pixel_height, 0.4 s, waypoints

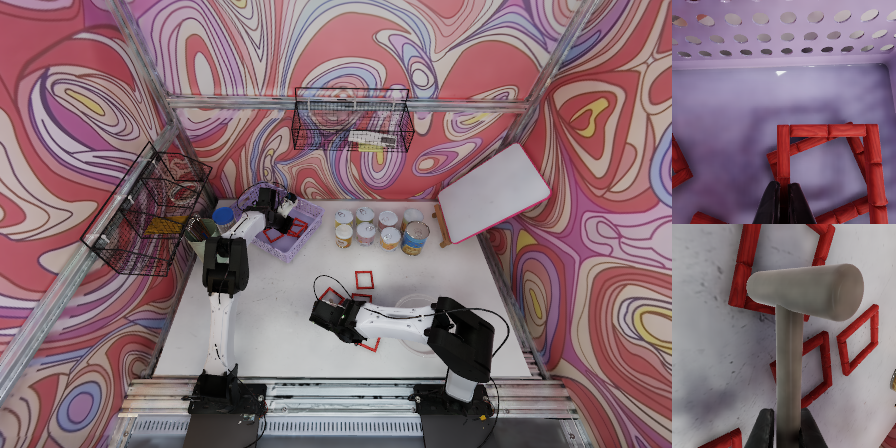R 60 847 329, 14 81 57, 29 -58 76, 12. L -182 857 692, 33 80 50, 84 0 -55, 7. Camera 896, 0 78 63, 100 -1 0

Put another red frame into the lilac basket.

R353311049500500501488 L289225032499499501515
